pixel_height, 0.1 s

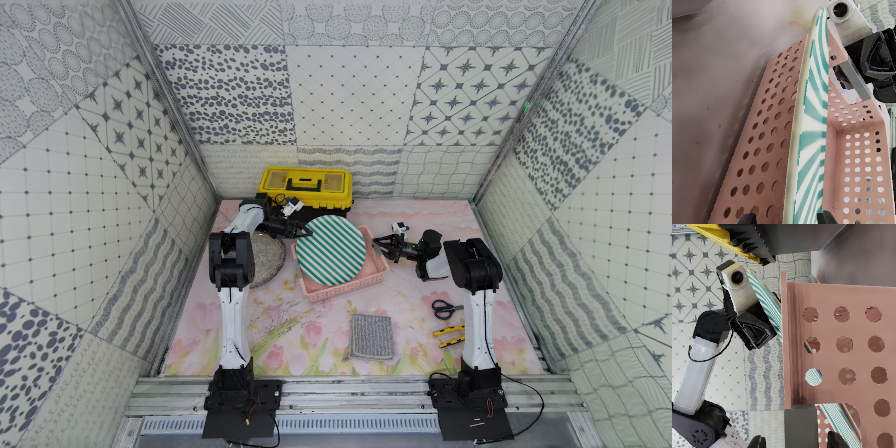R 149 802 568, -96 1 26, 0 100 -3, 30. L -98 783 595, 90 43 3, 38 -77 -51, 26. Camera 882, 0 77 63, 100 -1 0

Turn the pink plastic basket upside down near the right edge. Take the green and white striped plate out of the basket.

R376244079501500500470 L308234098499500499474
